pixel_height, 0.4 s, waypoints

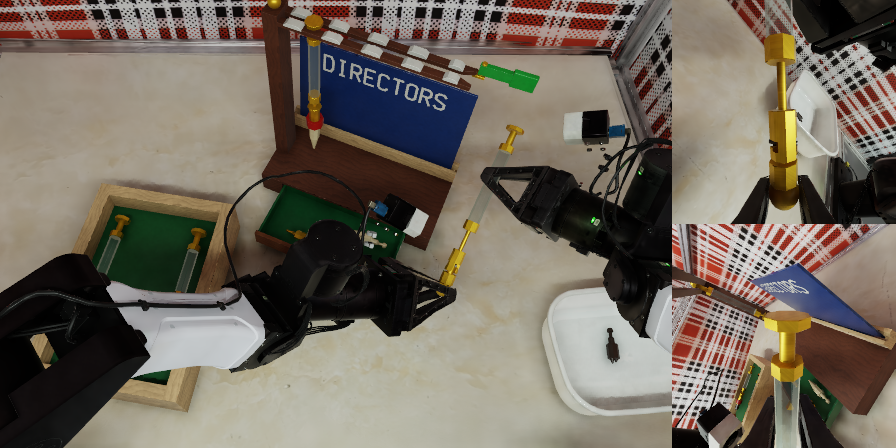R 206 564 366, -73 27 63, 52 82 24, 14. L 145 638 249, 94 31 16, 34 -69 -64, 18. Camera 755, 2 88 47, 100 -3 0

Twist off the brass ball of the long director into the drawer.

R496178193501502500486 L430307107499496503494
